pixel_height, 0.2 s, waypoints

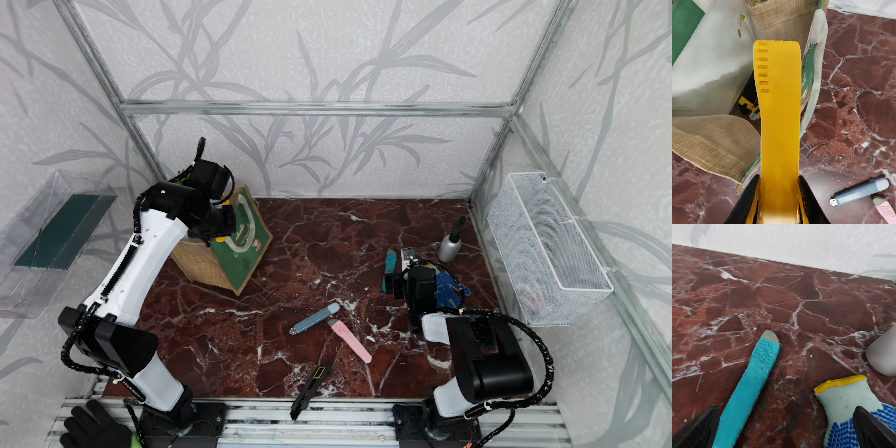R 214 848 501, 1 48 87, 99 -13 6, 95. L -285 640 500, -9 89 45, 98 0 18, 25. Camera 929, 0 78 63, 100 0 0

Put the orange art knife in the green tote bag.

R406271082 L216224301503502499489
